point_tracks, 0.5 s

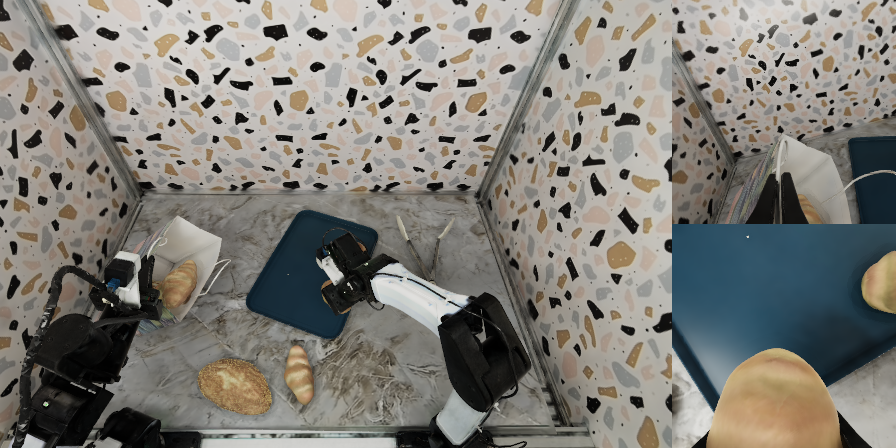R 7 177 894, -27 35 90, 79 -45 42, 57. L -340 71 652, 7 -78 62, 96 23 18, 3. Camera 879, 1 -65 -76
0: (354.6, 286.1, 0.786)
1: (326.5, 304.2, 0.878)
2: (351.0, 287.6, 0.910)
10: (117.0, 327.3, 0.577)
11: (153.6, 264.6, 0.654)
12: (140.0, 261.9, 0.649)

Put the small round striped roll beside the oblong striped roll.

0: (365.0, 357.4, 0.695)
1: (332.0, 368.5, 0.786)
2: (357.8, 347.5, 0.818)
10: (117.0, 327.3, 0.577)
11: (152.6, 264.5, 0.653)
12: (140.9, 262.2, 0.650)
